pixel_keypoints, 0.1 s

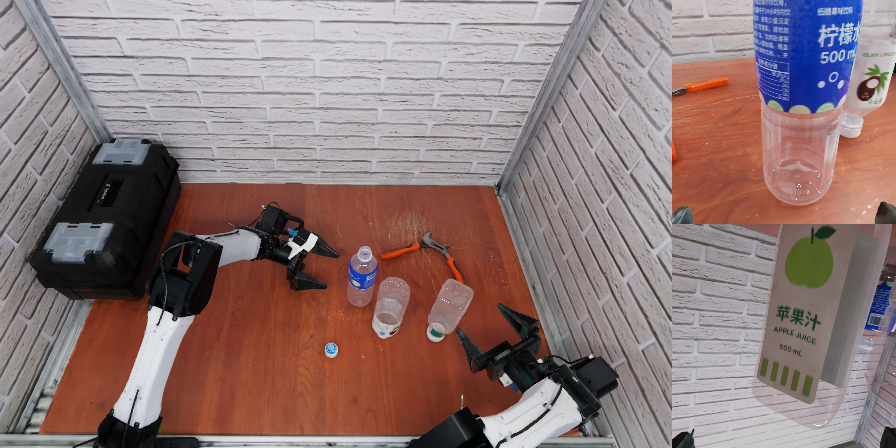R 280 188 749, -41 -60 69, -88 46 -13, 92. L -19 112 965, 94 33 -12, -33 73 -60, 92. Camera 891, 2 -62 -78

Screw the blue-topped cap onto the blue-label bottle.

R703690424669578410623650453 L447537490485593494501534497
